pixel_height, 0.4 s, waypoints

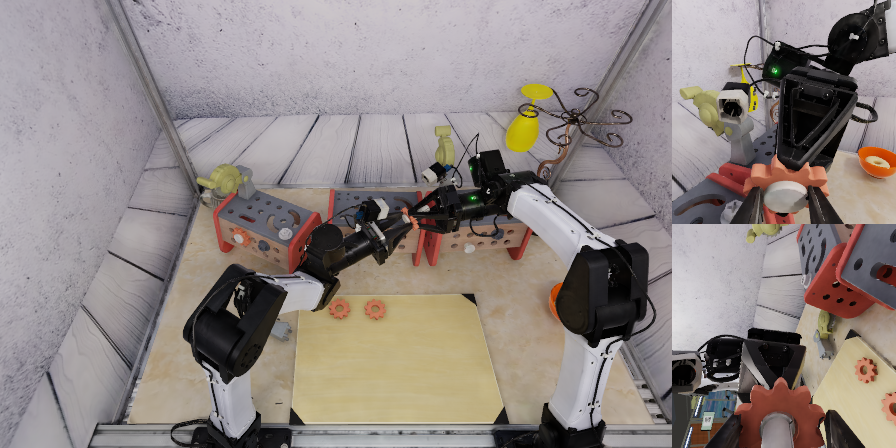R 157 588 515, -97 21 -9, 18 95 24, 50. L 130 592 505, 88 -16 44, 46 4 -89, 26. Camera 848, -2 76 65, 100 2 0

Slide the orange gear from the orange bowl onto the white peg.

R415218260499500500518 L402222257500500500483
